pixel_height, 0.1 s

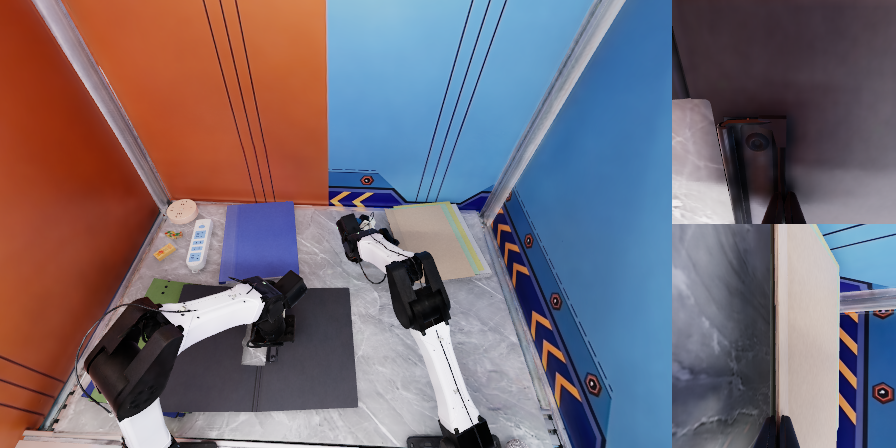R 196 791 604, 75 43 49, 46 -88 7, 3. L -143 819 301, 0 100 0, 100 0 4, 4. Camera 835, 1 76 65, 100 -1 0

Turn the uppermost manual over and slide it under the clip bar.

R395242050499500501497 L278342016500500500496
